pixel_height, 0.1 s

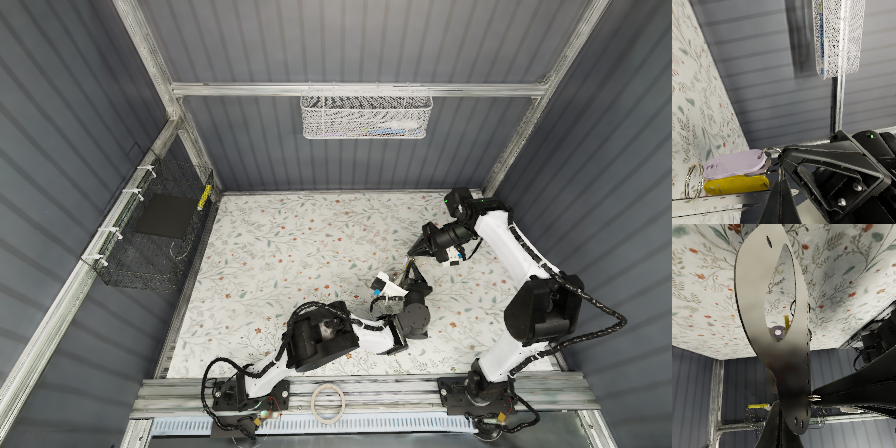R 218 698 429, -69 72 -2, -6 -9 -99, 1. L 213 711 396, 9 -7 99, 17 -98 -9, 2. Camera 900, 0 79 61, 100 0 0

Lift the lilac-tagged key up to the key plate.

R412253201500500500499 L412267185500501502498
